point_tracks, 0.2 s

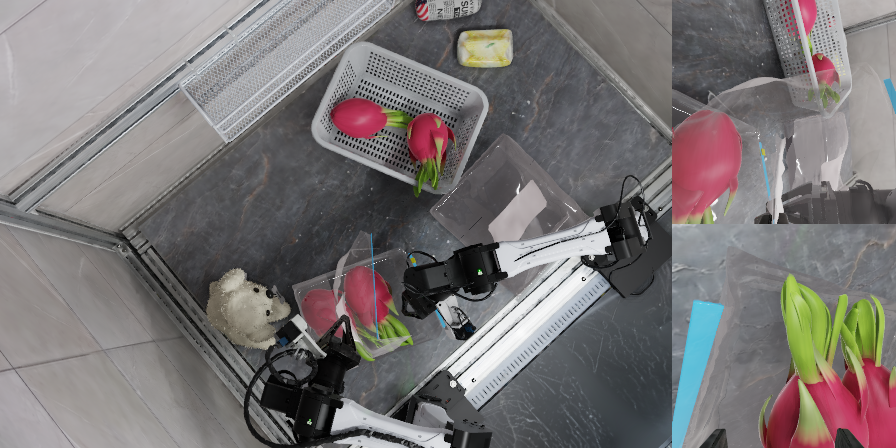R 171 172 1226, -33 47 82, -73 42 -53, 56. L 15 189 1096, 26 -74 62, 48 -46 -75, 2. Camera 1351, 0 -14 -99
0: (442.6, 282.7, 1.128)
1: (427.2, 295.5, 1.246)
2: (403.9, 313.0, 1.206)
10: (326.6, 379.5, 1.022)
11: (346.4, 320.6, 1.088)
12: (340.8, 324.4, 1.104)

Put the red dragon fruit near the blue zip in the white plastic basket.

0: (429.0, 295.0, 1.147)
1: (414.7, 305.0, 1.266)
2: (391.6, 323.3, 1.226)
10: (326.7, 379.5, 1.022)
11: (346.2, 320.8, 1.089)
12: (341.1, 324.3, 1.104)
